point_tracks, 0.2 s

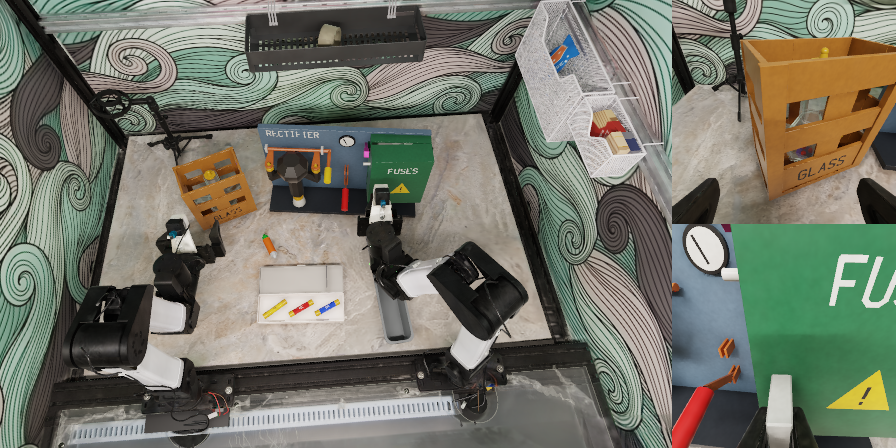R 99 -61 992, -2 -81 59, 100 -2 0, 13. L -339 7 991, -4 -79 61, 100 -6 -2, 95. Camera 992, -1 -46 -89
0: (380.7, 239.8, 0.921)
1: (370.0, 198.9, 0.992)
2: (383.6, 198.7, 0.992)
10: (187.3, 269.4, 0.918)
11: (219.8, 225.3, 0.990)
12: (172.6, 228.2, 0.992)

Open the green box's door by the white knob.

0: (396.6, 245.5, 0.912)
1: (379.1, 204.6, 0.979)
2: (387.2, 203.2, 0.981)
10: (187.2, 269.4, 0.918)
11: (219.8, 225.2, 0.990)
12: (172.6, 228.2, 0.992)
